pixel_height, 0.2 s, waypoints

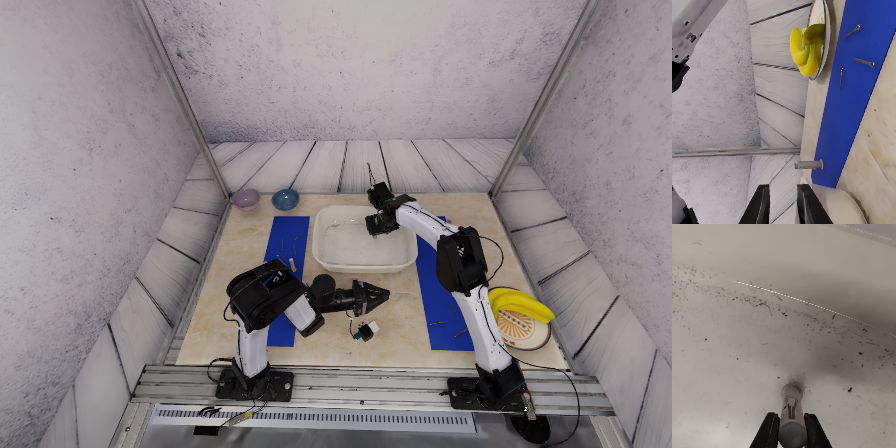R 119 802 666, -12 90 42, 97 2 25, 13. L 110 738 369, 99 4 13, -4 100 -2, 16. Camera 862, -3 76 65, 100 4 0

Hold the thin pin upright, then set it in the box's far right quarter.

R377224074505504499487 L385295124500500500498
